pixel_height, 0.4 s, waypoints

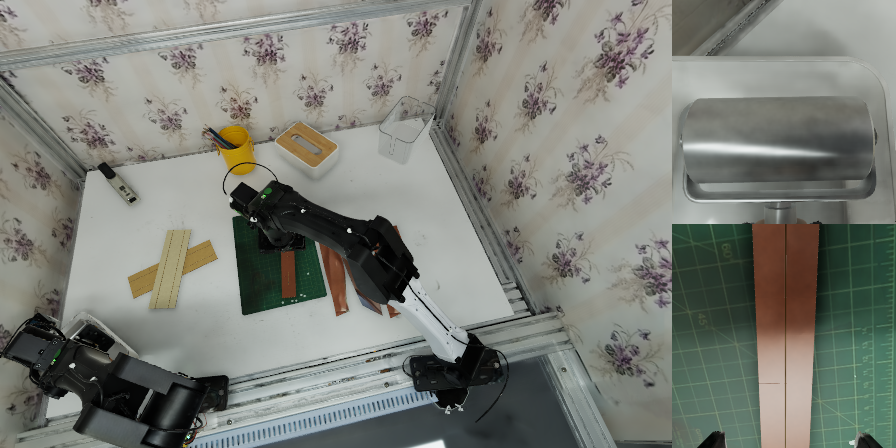R -137 807 405, 0 99 13, 100 -1 10, 57. L -564 821 166, -47 82 32, 56 -1 83, 22. Camera 877, -1 86 51, 100 1 0

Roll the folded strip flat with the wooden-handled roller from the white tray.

R286247069500500500501 L090348037502499505478
